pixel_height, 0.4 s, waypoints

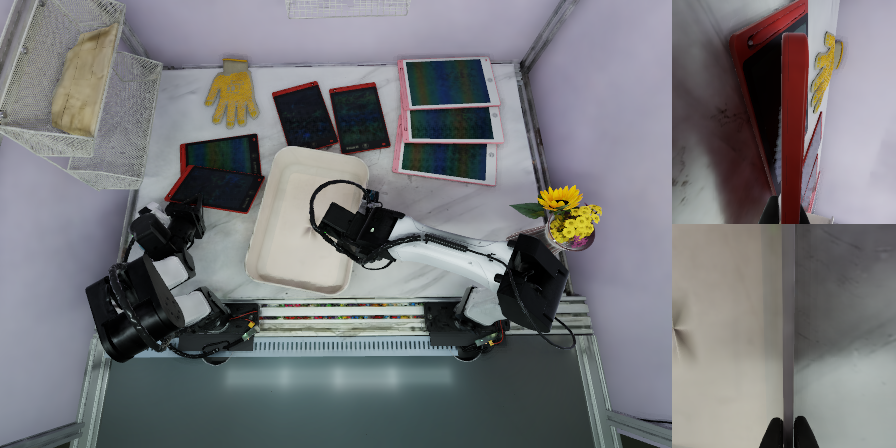R 38 829 215, -10 97 23, 97 14 -19, 5. L -366 852 336, 13 41 90, 4 -91 41, 5. Camera 911, -1 95 30, 100 1 0

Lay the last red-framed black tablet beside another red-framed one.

R356242080501501500530 L199202053489501501529
